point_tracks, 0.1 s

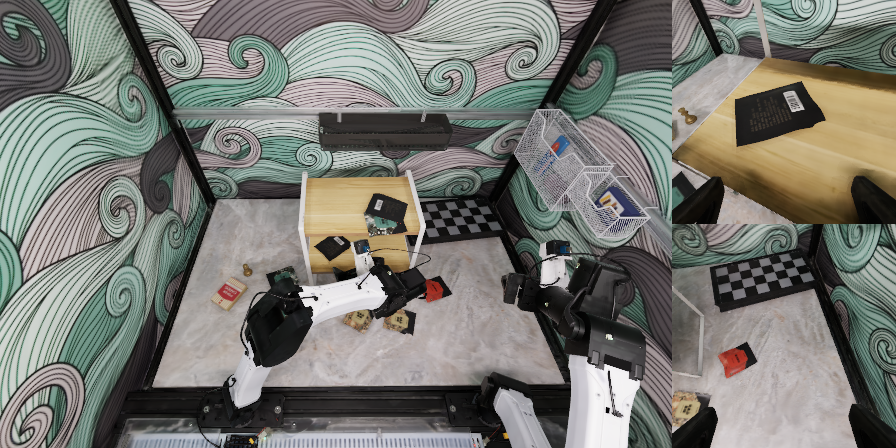R 427 132 673, 13 -15 98, 99 13 -11, 93. L 43 115 834, -40 -36 84, 91 -26 32, 92. Camera 890, 0 -64 -76
0: (560.3, 305.6, 0.555)
1: (501.5, 279.5, 0.679)
2: (554.9, 287.3, 0.667)
10: (373.6, 289.3, 0.733)
11: (369.3, 259.5, 0.852)
12: (333.0, 272.0, 0.816)

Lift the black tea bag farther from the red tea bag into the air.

0: (560.4, 305.7, 0.555)
1: (501.4, 279.6, 0.679)
2: (555.0, 287.3, 0.667)
10: (372.4, 281.8, 0.748)
11: (366.9, 253.2, 0.866)
12: (331.6, 267.2, 0.829)
